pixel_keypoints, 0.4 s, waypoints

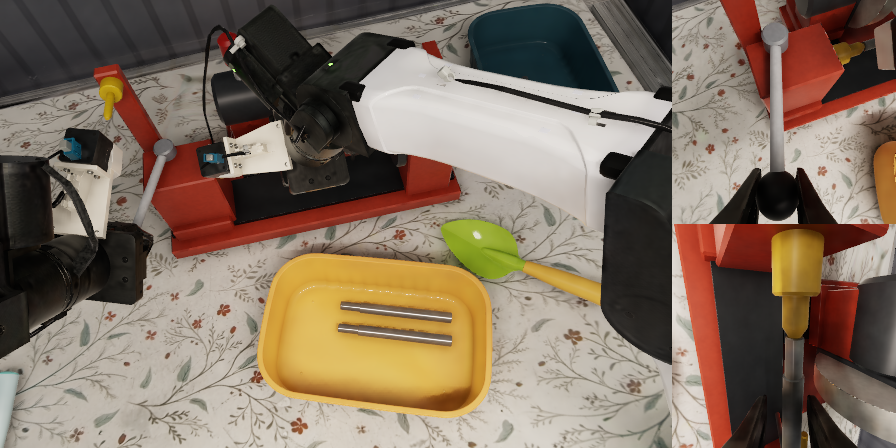R -44 -84 639, -20 4 98, -21 -98 0, 32. L -214 18 552, 13 -19 97, 99 9 -11, 28. Camera 625, -8 -47 -88

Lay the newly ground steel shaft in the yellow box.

R478361493465421494456363494 L221579501313531501276527500
